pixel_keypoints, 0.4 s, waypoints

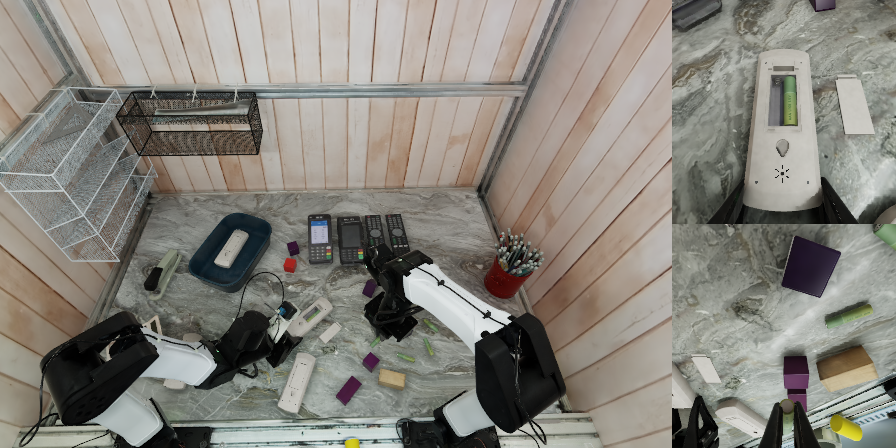R 105 254 829, -14 71 69, 68 57 -45, 9. L -112 276 915, 57 -2 82, 69 55 -47, 48. Camera 891, -1 -64 -77

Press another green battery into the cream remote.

R485575566479607569485616575 L421684500464675502448650498
